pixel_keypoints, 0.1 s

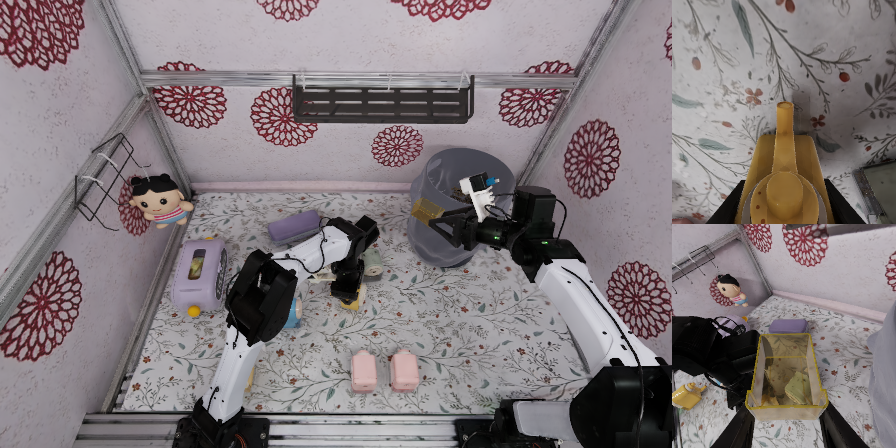R 229 -8 763, -77 -21 60, 63 -30 71, 47. L 36 184 930, 8 67 74, 25 -73 63, 47. Camera 879, 0 -65 -76

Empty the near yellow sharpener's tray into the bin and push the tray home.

R653531512591520514602503505 L511566510515591505510617513
